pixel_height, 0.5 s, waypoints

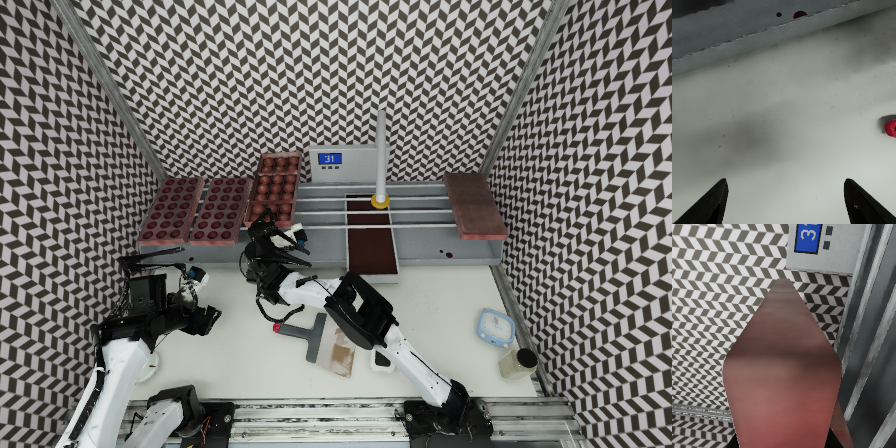R -197 654 573, 3 -8 100, 9 99 8, 24. L -352 752 338, 18 82 54, 94 1 -33, 80. Camera 879, -1 77 64, 100 1 0

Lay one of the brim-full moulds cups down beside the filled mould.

R269234134491497507476 L204309128499500499500
